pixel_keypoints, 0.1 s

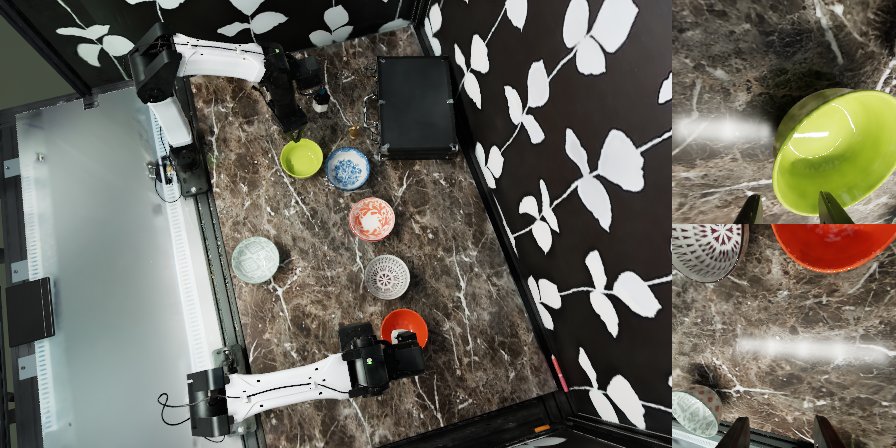R 38 240 926, -6 -4 100, 16 99 5, 34. L -112 -236 1162, 11 51 85, 48 72 -50, 34. Camera 1132, 0 -28 -96

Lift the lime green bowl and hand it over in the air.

R525700500516654500520688500 L443312495457372497449352497
